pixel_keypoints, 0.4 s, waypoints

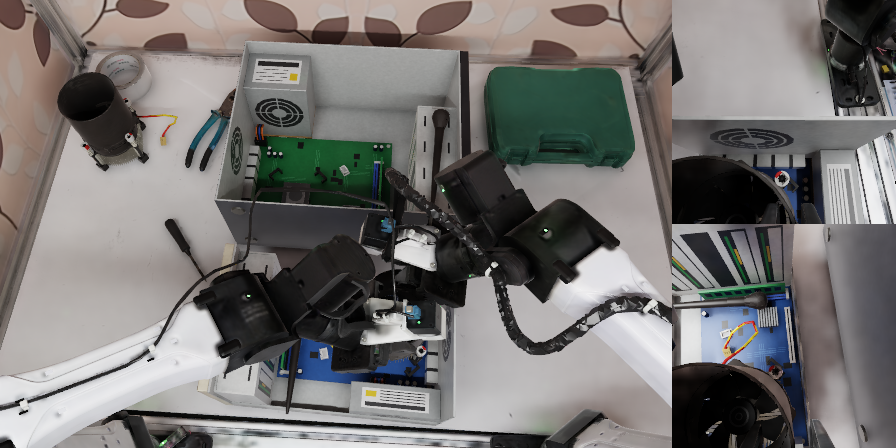R 85 62 697, -55 25 80, 19 -89 41, 24. L 86 147 667, 76 34 56, -10 91 -41, 10. Camera 857, -2 -41 -91

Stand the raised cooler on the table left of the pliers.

R633543502562597500567546503 L497641496571687496572663489
